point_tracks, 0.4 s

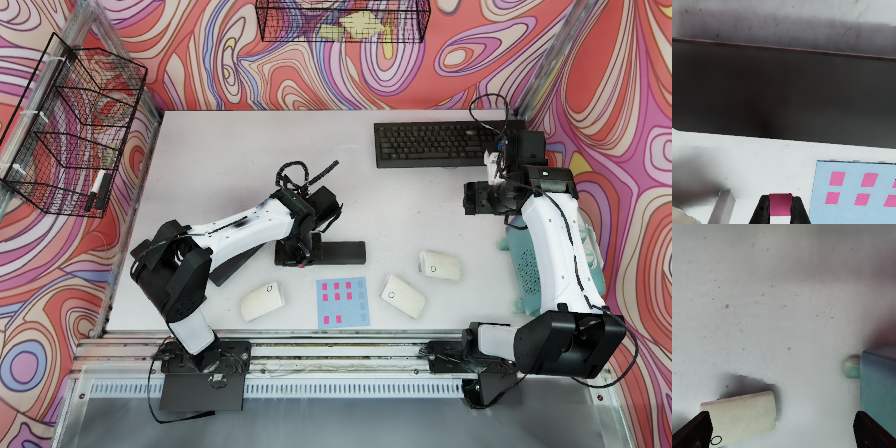R 326 -46 851, 1 7 100, 100 0 -1, 80. L -83 93 938, -2 49 87, 100 -7 6, 11. Camera 945, -1 -46 -89
0: (509.0, 195.2, 0.732)
1: (462.2, 203.0, 0.852)
2: (508.1, 202.8, 0.851)
10: (298.3, 240.1, 0.833)
11: (308.0, 261.9, 0.939)
12: (295.3, 262.9, 0.937)

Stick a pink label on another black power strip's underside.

0: (509.0, 195.2, 0.731)
1: (462.2, 203.0, 0.852)
2: (508.0, 202.7, 0.851)
10: (272.7, 222.9, 0.833)
11: (284.5, 245.9, 0.940)
12: (276.2, 246.5, 0.939)
